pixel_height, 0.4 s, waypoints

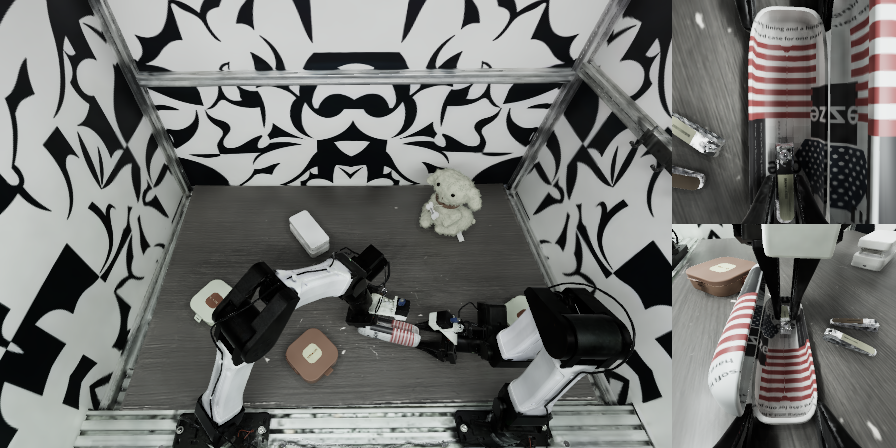R 219 868 331, -91 35 23, 25 1 97, 43. L 102 860 363, 39 91 -14, -24 -4 -97, 11. Camera 885, 1 78 63, 100 -1 0

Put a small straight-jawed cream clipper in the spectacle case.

R419336017500500501457 L375324022504499497489
